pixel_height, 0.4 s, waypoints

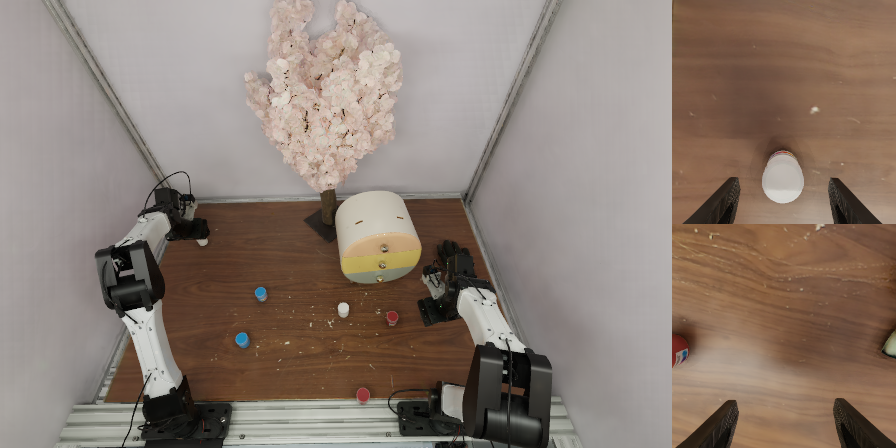R 254 830 366, -6 97 24, 97 0 24, 66. L -499 832 666, 0 88 48, 100 -1 3, 64. Camera 890, -2 77 64, 100 3 0

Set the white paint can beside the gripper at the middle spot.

R435313060 L201238027500499501488
